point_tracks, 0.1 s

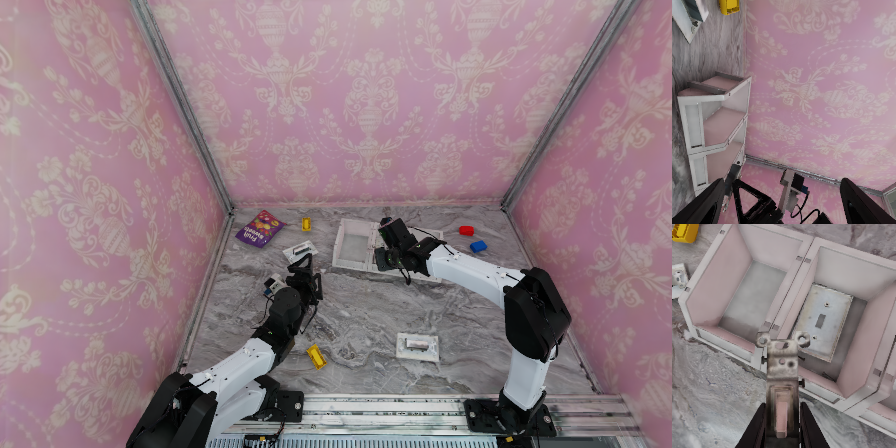R 150 104 915, -17 12 98, 97 -15 19, 22. L -65 122 825, 27 -65 71, -22 -76 -61, 80. Camera 897, -3 -65 -76
0: (399.1, 257.3, 0.798)
1: (377.9, 258.6, 0.911)
2: (390.5, 256.4, 0.919)
10: (297.3, 303.6, 0.741)
11: (307.8, 255.1, 0.795)
12: (317.6, 278.9, 0.856)

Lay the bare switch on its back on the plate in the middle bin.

0: (393.9, 254.2, 0.817)
1: (384.0, 253.0, 0.937)
2: (390.3, 253.3, 0.937)
10: (297.3, 303.6, 0.741)
11: (307.8, 255.1, 0.795)
12: (317.5, 278.9, 0.856)
